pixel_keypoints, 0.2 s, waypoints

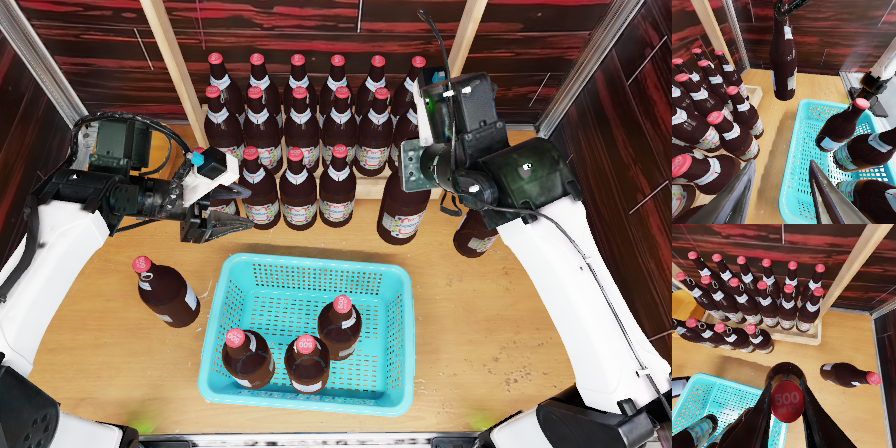R 120 -100 645, -15 -25 96, 98 -14 12, 29. L -143 -24 682, 86 9 50, 18 86 -47, 55. Camera 867, 3 -48 -88

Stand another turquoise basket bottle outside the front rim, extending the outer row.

R606393543577377538590376531 L326463500410510499406445502
